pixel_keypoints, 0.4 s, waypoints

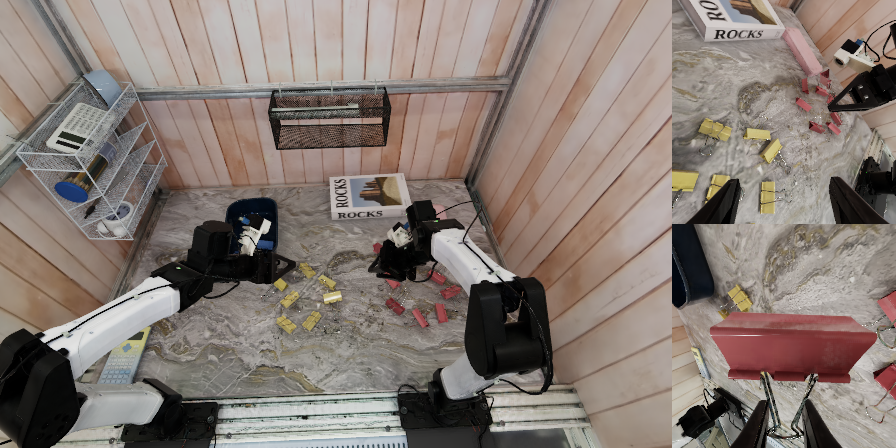R 104 121 844, -59 41 70, 78 51 37, 23. L -128 93 788, 77 -1 64, 64 3 -77, 62. Camera 857, -2 -64 -77

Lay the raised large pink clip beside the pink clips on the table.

R587552515562587526569593507 L399586462452592504428572487
